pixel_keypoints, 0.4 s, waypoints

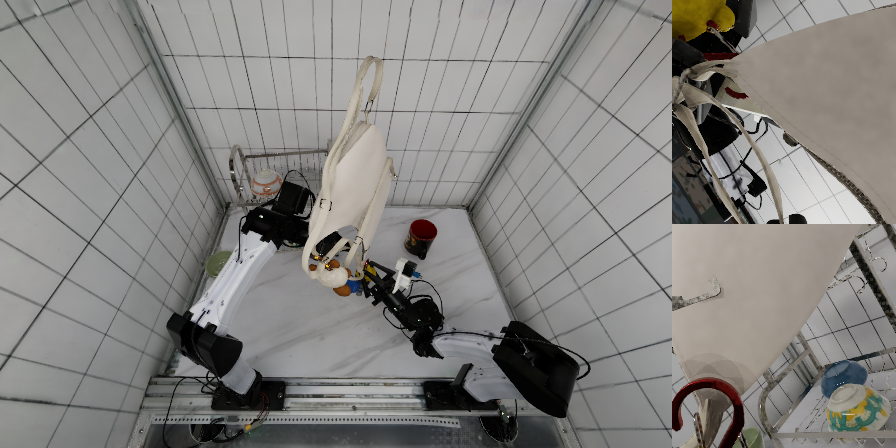R 90 127 736, -64 -72 27, 55 -17 82, 59. L 36 62 644, 91 33 24, 31 -95 10, 2. Camera 900, 1 -63 -77

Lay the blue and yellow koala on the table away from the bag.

R579643484542598501552585491 L469513500515532503513540505
